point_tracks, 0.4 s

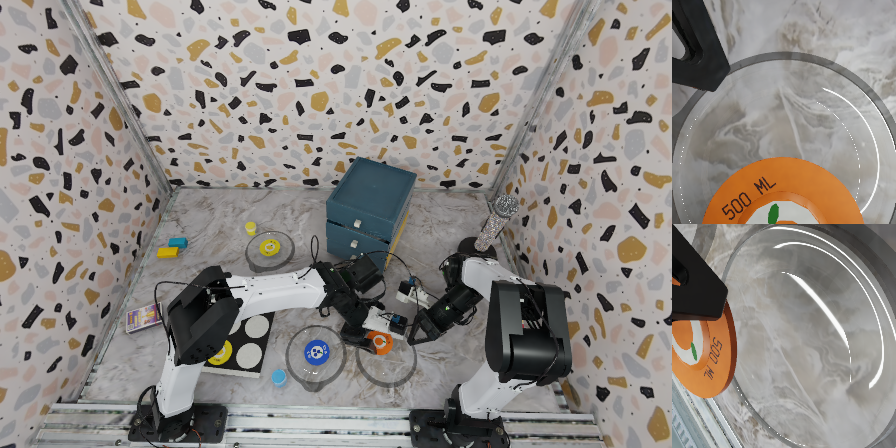R 182 276 811, -60 71 37, 59 6 81, 0. L 97 271 808, 52 71 47, -42 69 -59, 62. Camera 866, 0 -64 -77
0: (448.9, 308.7, 0.766)
1: (410.9, 340.8, 0.803)
2: (414.3, 339.0, 0.819)
10: (351.5, 308.3, 0.751)
11: (370.8, 354.3, 0.784)
12: (382.7, 323.6, 0.831)

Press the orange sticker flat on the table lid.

0: (446.4, 314.5, 0.788)
1: (409.8, 346.2, 0.822)
2: (413.1, 344.5, 0.838)
10: (360.6, 318.4, 0.769)
11: (379.4, 361.6, 0.804)
12: (389.6, 333.1, 0.849)
